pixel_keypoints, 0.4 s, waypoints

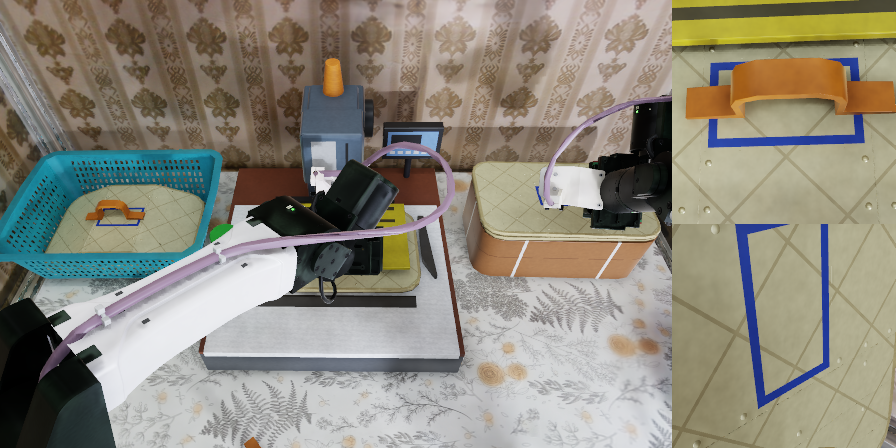R 384 -42 728, 9 0 100, 7 -100 -1, 14. L -4 31 696, 2 0 100, 100 2 -2, 80. Camera 704, -2 -66 -75

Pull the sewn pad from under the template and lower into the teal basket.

R793438494748452496749432494 L495536498535531498462528499
